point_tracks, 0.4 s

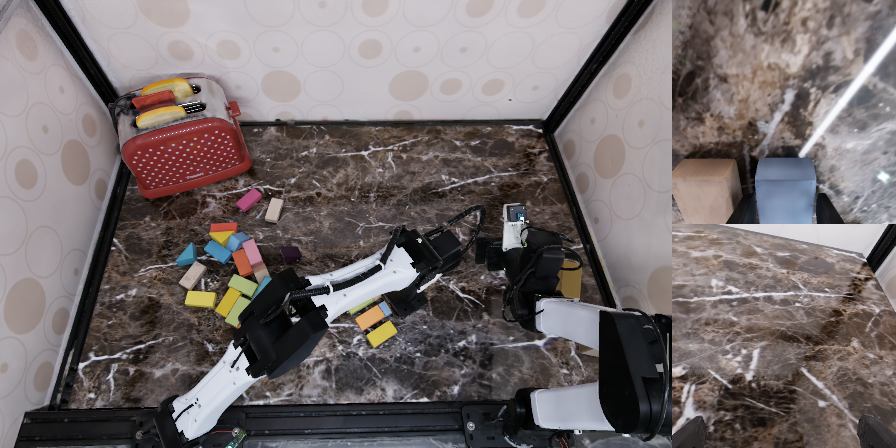R 369 21 873, 9 -53 84, 98 -8 -15, 93. L 124 166 842, -1 48 88, 52 75 -40, 36. Camera 836, 1 -48 -88
0: (519.2, 267.3, 0.772)
1: (476.4, 235.5, 0.882)
2: (529.9, 231.7, 0.864)
10: (403.4, 282.6, 0.736)
11: (402.2, 313.2, 0.830)
12: (386.9, 291.2, 0.853)

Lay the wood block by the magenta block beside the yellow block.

10: (396.8, 259.0, 0.683)
11: (400.4, 291.7, 0.780)
12: (382.9, 270.2, 0.801)
